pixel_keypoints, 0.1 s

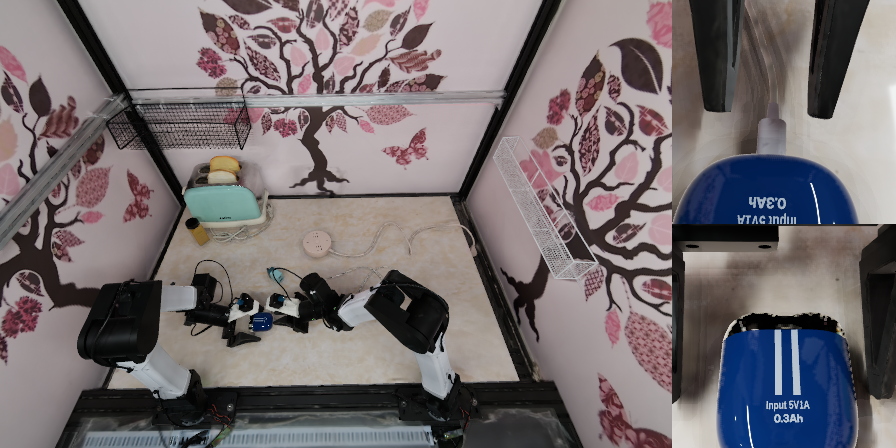R -169 274 852, -87 31 39, -1 -78 62, 23. L -233 296 870, 82 34 46, 6 75 -66, 88. Camera 869, -1 -64 -77

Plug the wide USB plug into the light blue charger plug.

R484616488449645483450620491 L376620472414663468420606475
